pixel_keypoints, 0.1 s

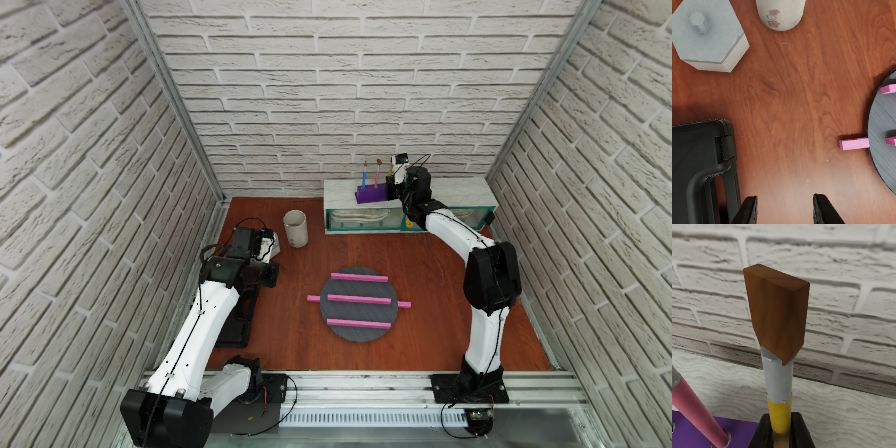R 188 -157 938, -27 -53 80, 96 -22 18, 8. L -193 137 772, 9 16 98, 98 14 -11, 34. Camera 879, 0 -63 -78

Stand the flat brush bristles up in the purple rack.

R570455500548435498559430502 L417572500443573500423569501
